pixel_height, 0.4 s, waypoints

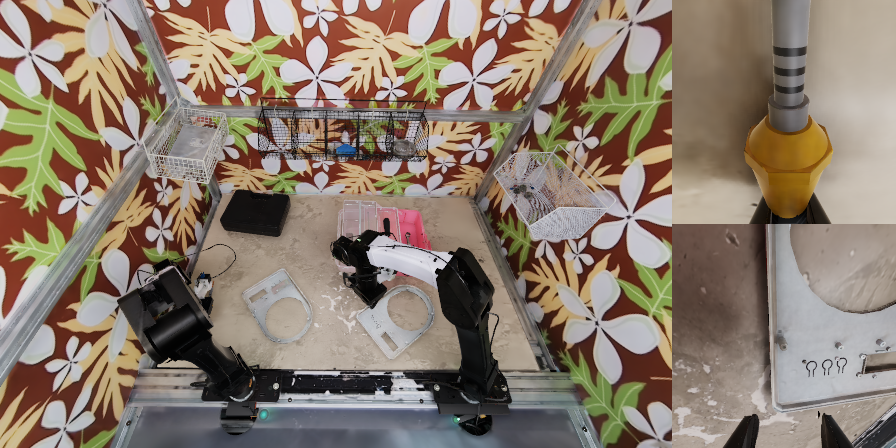R 108 792 347, 11 98 -15, 58 -19 -79, 35. L -400 844 305, 1 100 -5, 100 -1 0, 20. Camera 865, 1 77 63, 100 -1 0

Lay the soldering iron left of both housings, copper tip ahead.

R367303057500500500492 L202320019500500501517
